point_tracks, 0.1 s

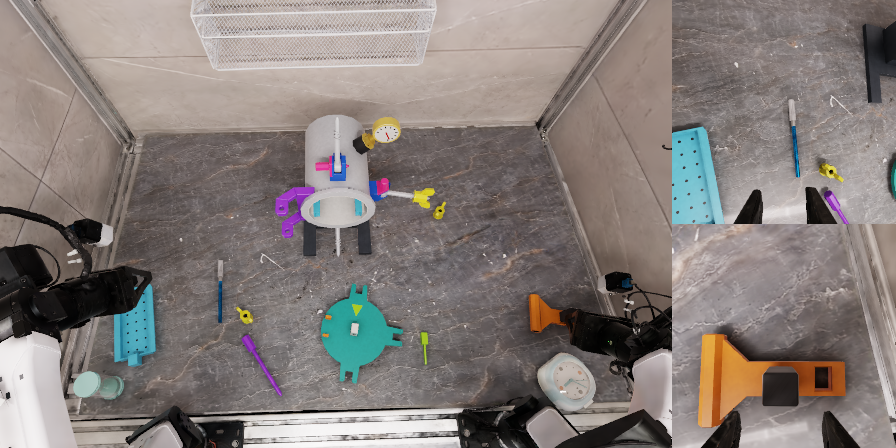R 494 197 763, 6 -5 100, 98 17 -5, 50. L -344 97 661, 23 -13 96, 95 -17 -25, 24. Camera 838, 0 -45 -89
0: (625.3, 344.7, 0.644)
1: (565.5, 319.3, 0.765)
2: (601.1, 325.7, 0.762)
10: (75.9, 303.1, 0.545)
11: (148.1, 278.3, 0.655)
12: (127.2, 281.6, 0.666)

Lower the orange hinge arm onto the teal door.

0: (625.2, 344.7, 0.644)
1: (565.2, 319.2, 0.765)
2: (601.0, 325.6, 0.762)
10: (75.8, 303.1, 0.545)
11: (148.0, 278.2, 0.655)
12: (127.2, 281.5, 0.666)
